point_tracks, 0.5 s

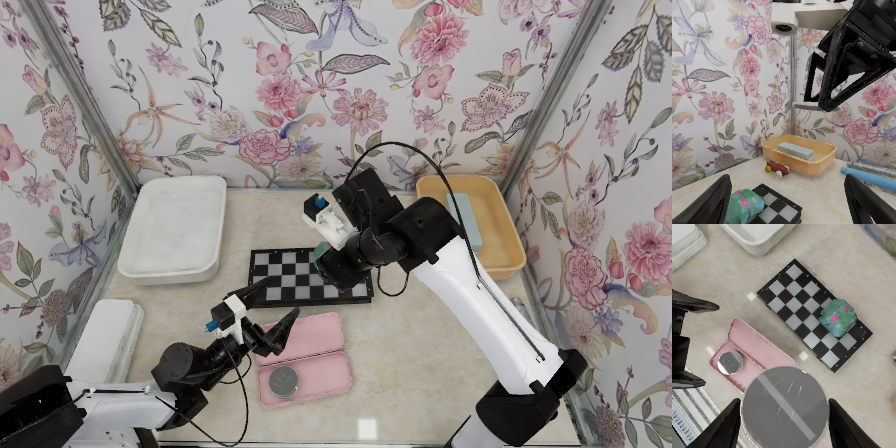R 0 68 695, -41 26 87, 66 -58 48, 63. L -105 136 716, 70 -70 18, 68 57 -46, 83. Camera 898, 1 -64 -77
0: (369.4, 248.6, 0.590)
1: (320.3, 277.5, 0.675)
2: (351.0, 248.0, 0.714)
10: (229.5, 348.4, 0.695)
11: (296.5, 318.0, 0.693)
12: (261.7, 281.0, 0.740)

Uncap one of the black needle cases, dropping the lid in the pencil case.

0: (343.1, 262.2, 0.570)
1: (300.4, 294.1, 0.653)
2: (325.3, 267.1, 0.689)
10: (261.8, 336.0, 0.701)
11: (329.5, 312.1, 0.684)
12: (297.6, 271.8, 0.737)
